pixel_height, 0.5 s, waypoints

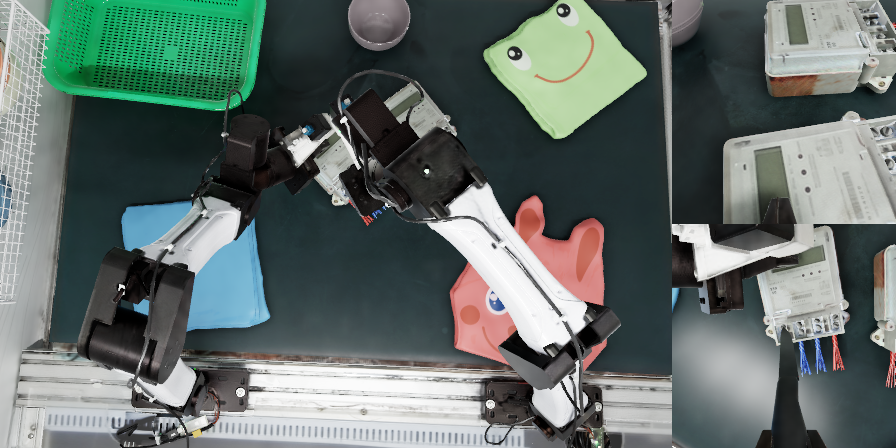R 45 732 163, -19 97 16, 85 8 52, 18. L -27 877 255, 69 56 45, 54 2 -84, 0. Camera 940, 0 99 13, 100 0 0

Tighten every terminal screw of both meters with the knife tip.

R371183201474624519482 L320152055496499502500
